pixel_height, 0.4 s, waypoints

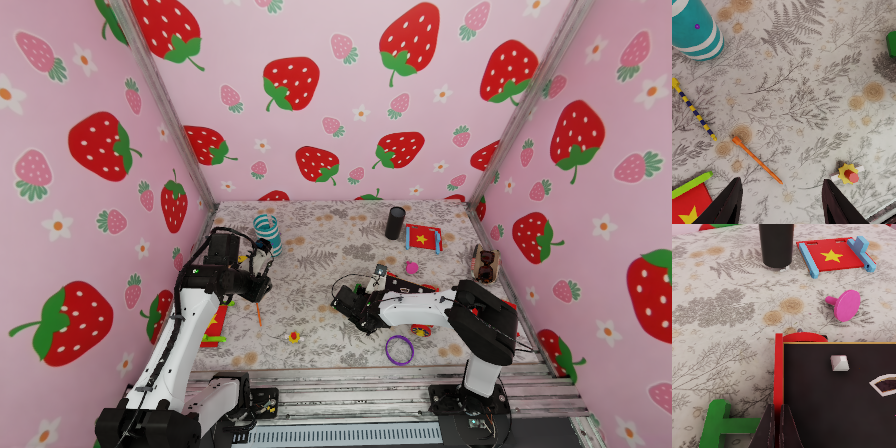R 143 784 432, 31 50 81, 94 0 -35, 6. L -198 673 381, 25 86 45, 88 0 -47, 53. Camera 863, 1 74 67, 100 -1 0

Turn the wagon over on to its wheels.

R377288077499501499529 L261283190499500500501
